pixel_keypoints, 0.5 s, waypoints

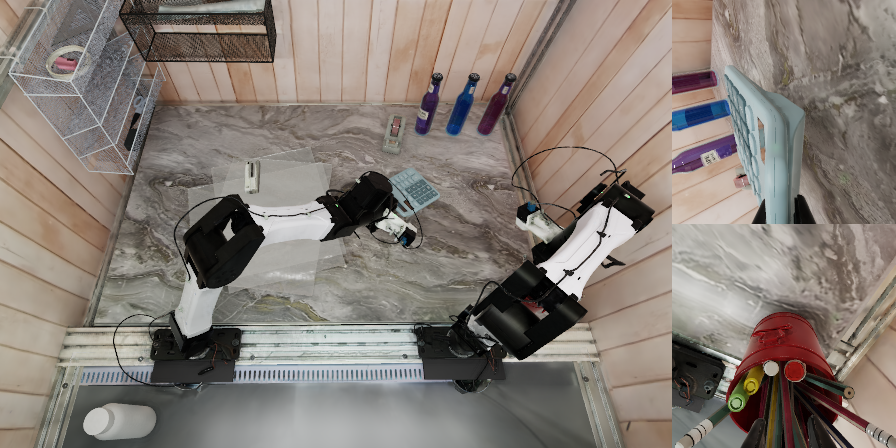R 437 88 809, -1 45 89, 89 -41 22, 23. L 142 -52 957, 60 -19 77, -46 71 54, 14. Camera 924, 0 -46 -89

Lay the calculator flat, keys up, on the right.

R737527500698567501712556499 L547494528573492515577485522
